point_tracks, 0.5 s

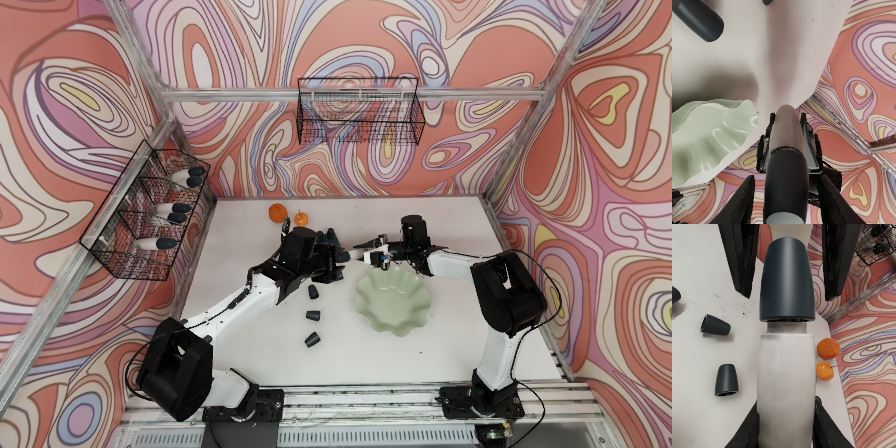R 68 89 897, -95 9 31, -10 -99 -4, 33. L 14 97 829, 66 -6 75, -5 -100 -3, 46. Camera 896, -1 -63 -78
0: (398.3, 250.9, 0.860)
1: (359.3, 261.8, 0.898)
2: (357.5, 244.7, 0.896)
10: (310.1, 265.5, 0.739)
11: (340.3, 246.9, 0.828)
12: (341.4, 270.2, 0.830)

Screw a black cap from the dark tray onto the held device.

0: (398.3, 251.0, 0.860)
1: (358.7, 256.6, 0.897)
2: (358.1, 250.1, 0.897)
10: (310.2, 266.0, 0.739)
11: (340.3, 249.5, 0.829)
12: (341.3, 268.1, 0.831)
